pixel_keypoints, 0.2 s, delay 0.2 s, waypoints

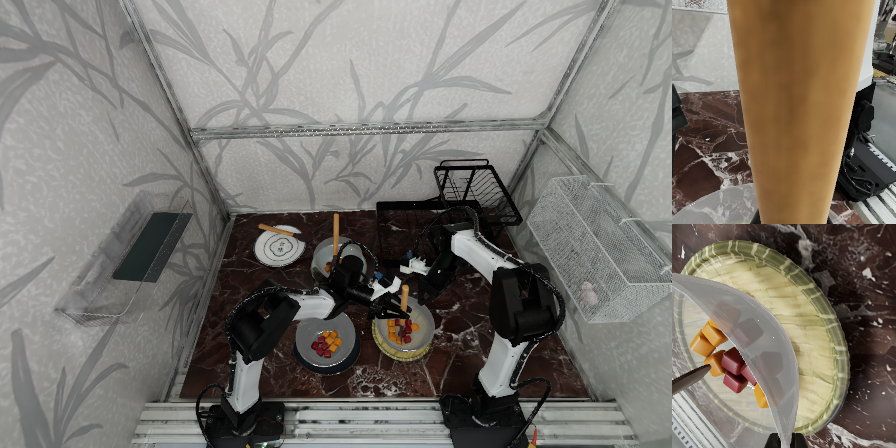R 255 227 866, -33 82 47, 68 -15 72, 5. L 183 233 771, 91 34 -25, -41 58 -70, 17. Camera 904, -4 -66 -75

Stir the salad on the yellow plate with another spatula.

R606569499584615503586613496 L540602526580635533582625514
